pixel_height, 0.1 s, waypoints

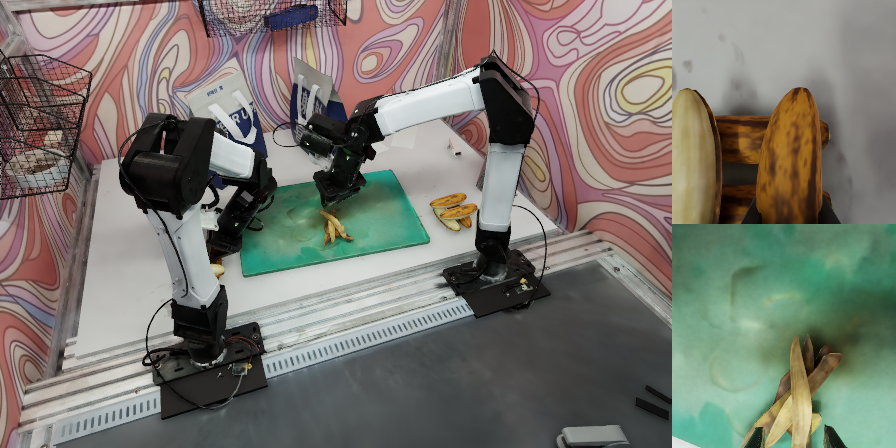R -16 608 749, -25 93 27, 84 7 54, 33. L -282 666 639, -58 81 -9, -15 0 99, 27. Camera 709, -1 67 74, 100 1 0

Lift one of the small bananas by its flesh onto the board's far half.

R331201100501500500501 L208250055500500500496
